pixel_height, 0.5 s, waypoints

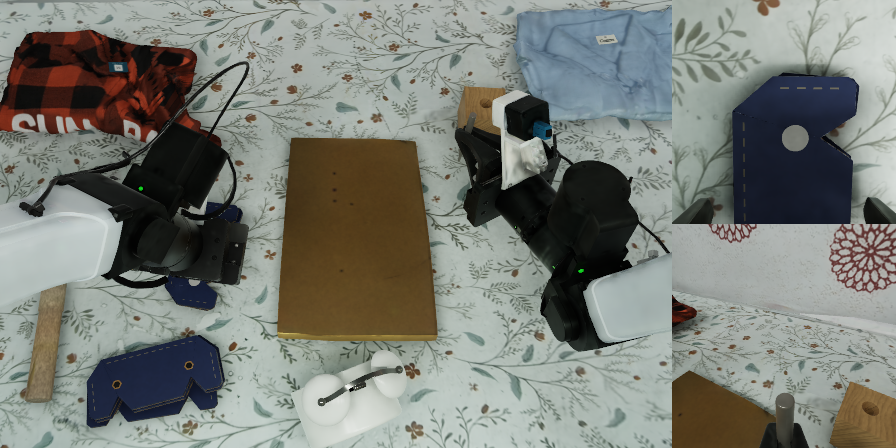R 155 580 425, -47 13 87, 88 1 47, 7. L -156 674 327, 5 94 35, 99 0 -14, 86. Camera 696, 1 88 48, 100 -1 0

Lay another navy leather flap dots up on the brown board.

R469138117500500500493 L197251023500500500460
